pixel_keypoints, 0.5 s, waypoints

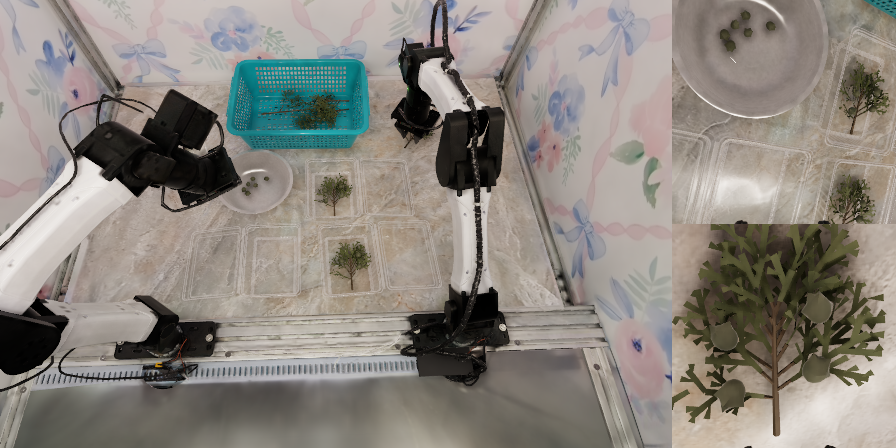R 197 -228 1000, 7 39 92, 84 48 -27, 30. L -201 -76 721, 25 5 97, 89 -41 -21, 32. Camera 838, 0 -46 -89

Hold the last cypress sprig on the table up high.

R578334530566373526580382529 L355423500404432501383447499
